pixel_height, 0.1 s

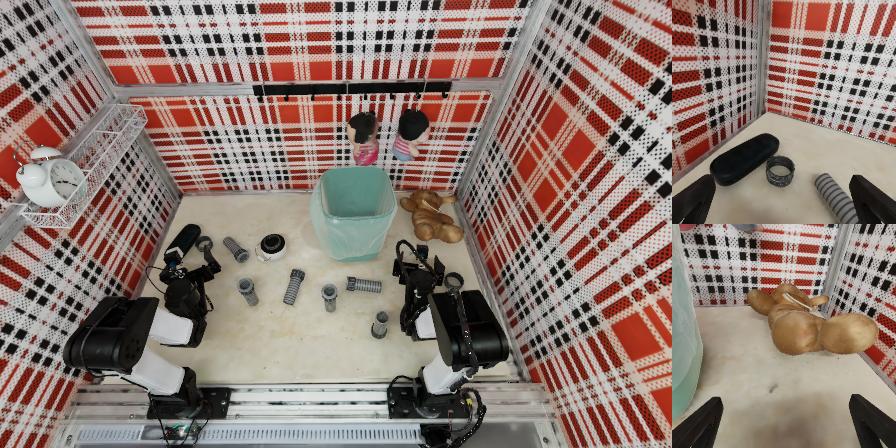R 242 785 500, 25 20 95, 97 -9 -23, 96. L -443 738 486, -36 -1 93, 93 -10 36, 95. Camera 890, -1 78 63, 100 2 0

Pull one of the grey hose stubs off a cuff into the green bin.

R417258109500497498476 L192256153499501499467
